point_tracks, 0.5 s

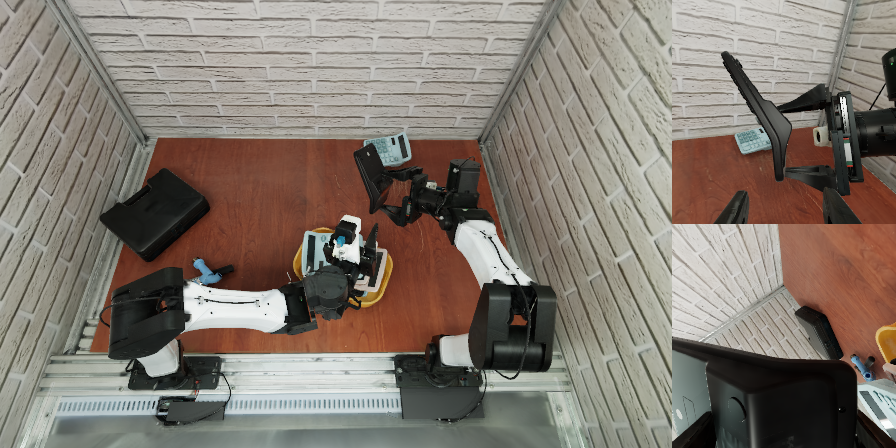R 114 -79 834, -83 -27 49, -5 91 42, 81. L 57 6 735, 38 -80 45, 91 27 -30, 44. Camera 911, 2 -50 -86
0: (434.1, 202.7, 0.775)
1: (386.9, 169.5, 0.813)
2: (382.5, 210.3, 0.855)
10: (341.8, 277.9, 0.681)
11: (378.6, 231.4, 0.725)
12: (349.3, 222.9, 0.744)

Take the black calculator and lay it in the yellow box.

0: (434.9, 202.7, 0.763)
1: (386.1, 172.0, 0.796)
2: (381.5, 204.7, 0.833)
10: (345.2, 277.6, 0.693)
11: (380.5, 232.6, 0.741)
12: (351.6, 224.1, 0.759)
